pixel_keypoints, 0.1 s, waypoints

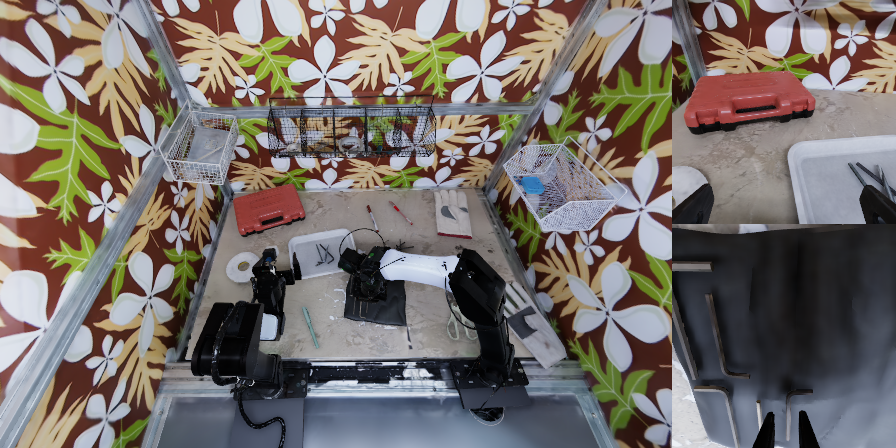R 103 245 892, 1 61 80, 99 10 -9, 13. L -183 109 888, -6 -67 74, 100 -8 0, 94. Camera 892, -2 -61 -79

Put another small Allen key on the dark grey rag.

R534590512528614509535615509 L440596500461548500427552500
